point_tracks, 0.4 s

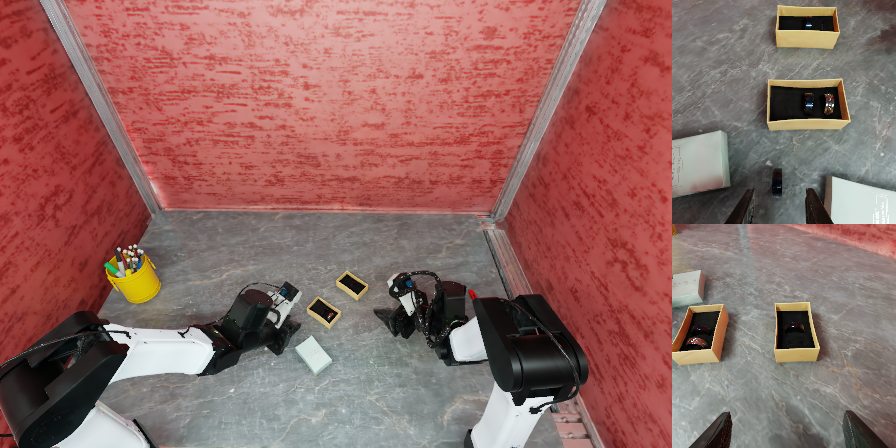R 127 200 866, -67 -15 72, 68 -51 53, 63. L -107 237 832, 48 5 88, 77 45 -45, 29. Camera 815, 0 -71 -71
0: (428.2, 320.7, 0.779)
1: (376.4, 314.8, 0.844)
2: (396.3, 293.7, 0.888)
10: (257.5, 333.9, 0.727)
11: (298.7, 328.7, 0.821)
12: (284.1, 316.9, 0.843)

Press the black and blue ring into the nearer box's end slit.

0: (428.2, 320.5, 0.779)
1: (376.3, 314.8, 0.844)
2: (396.5, 293.5, 0.888)
10: (257.4, 334.9, 0.732)
11: (299.1, 328.2, 0.826)
12: (284.1, 316.2, 0.848)
